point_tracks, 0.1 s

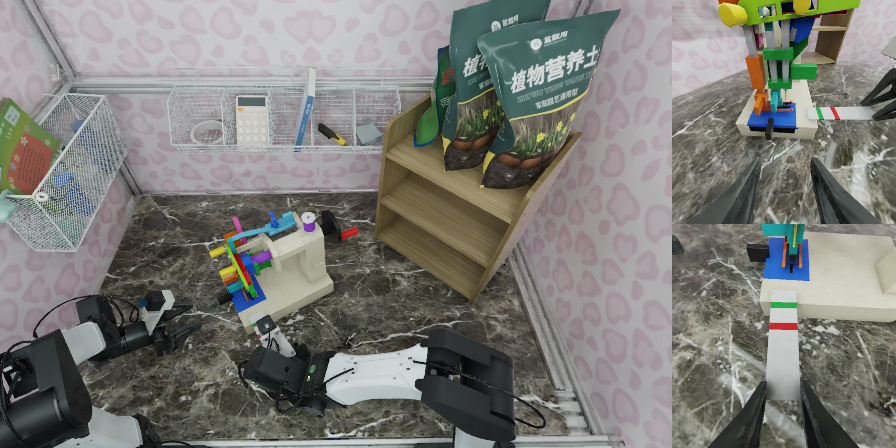R -121 287 823, -36 4 93, 84 -42 34, 35. L -322 206 855, 80 -21 57, 55 64 -54, 49. Camera 879, -1 -64 -77
0: (294.0, 376.3, 0.711)
1: (268.2, 364.7, 0.814)
2: (291.0, 350.9, 0.833)
10: (132.9, 336.7, 0.787)
11: (197.3, 328.5, 0.837)
12: (186.5, 304.8, 0.874)

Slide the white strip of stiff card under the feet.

0: (292.1, 372.2, 0.716)
1: (274.0, 353.4, 0.825)
2: (282.4, 348.8, 0.831)
10: (132.9, 336.8, 0.787)
11: (197.4, 328.7, 0.837)
12: (186.5, 304.8, 0.874)
